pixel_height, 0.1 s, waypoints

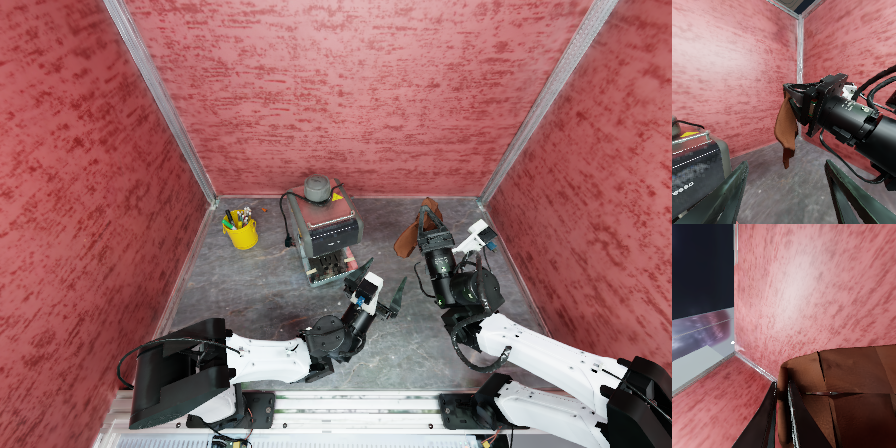R 201 424 383, -18 -39 90, 32 84 43, 9. L 113 504 279, 56 -24 79, 82 1 -58, 75. Camera 798, 1 77 64, 100 -1 0

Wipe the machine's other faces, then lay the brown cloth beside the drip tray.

R427213374500500500491 L388270295500499499484
